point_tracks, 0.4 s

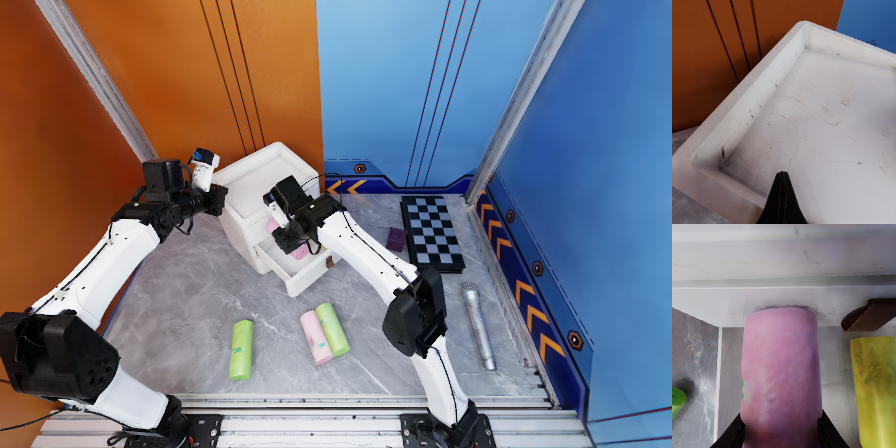R -126 38 756, -38 24 89, 71 -54 45, 39. L -293 -86 749, 28 -31 91, 94 26 -21, 0. Camera 795, -1 -65 -76
0: (300.5, 228.3, 0.649)
1: (279.3, 244.9, 0.743)
2: (296.9, 232.4, 0.769)
10: (189.9, 202.4, 0.641)
11: (227.4, 192.2, 0.747)
12: (220.9, 190.4, 0.752)

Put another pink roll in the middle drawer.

0: (301.2, 239.5, 0.686)
1: (285.8, 248.5, 0.789)
2: (291.4, 244.4, 0.798)
10: (191.6, 205.9, 0.649)
11: (228.3, 197.6, 0.758)
12: (221.7, 195.9, 0.762)
